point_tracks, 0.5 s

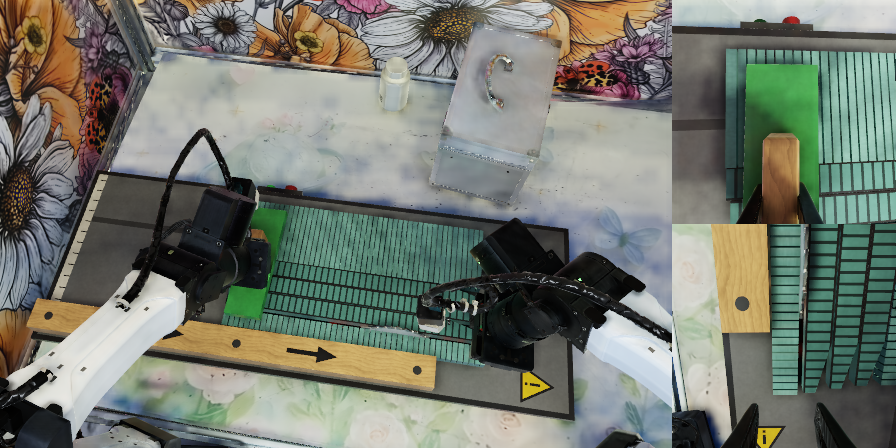R 192 158 770, -22 40 89, 16 -89 44, 38. L -128 48 867, 19 -4 98, 98 12 -18, 20. Camera 896, -2 -45 -89
0: (523.5, 318.1, 0.663)
1: (476.8, 361.3, 0.758)
2: (478.9, 319.9, 0.783)
10: (221.9, 264.3, 0.749)
11: (264.5, 257.1, 0.863)
12: (239.7, 253.7, 0.871)

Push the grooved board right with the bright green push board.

0: (523.5, 318.2, 0.663)
1: (476.8, 361.5, 0.758)
2: (478.9, 320.2, 0.783)
10: (211.6, 261.4, 0.732)
11: (245.0, 253.8, 0.850)
12: (232.1, 251.8, 0.852)
